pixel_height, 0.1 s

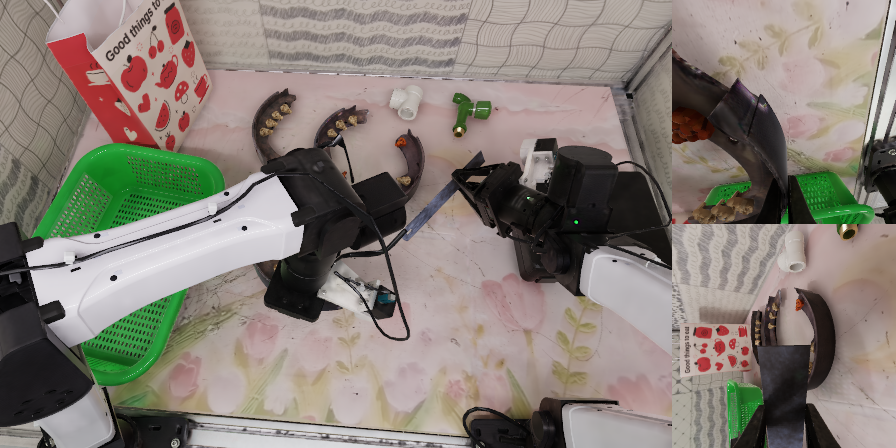R 189 578 365, -55 46 70, 46 86 -21, 26. L -60 570 181, -17 98 -4, -29 -9 -95, 5. Camera 711, -1 89 45, 100 2 0

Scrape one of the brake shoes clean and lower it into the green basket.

R464182133500500500474 L289284168506552495495
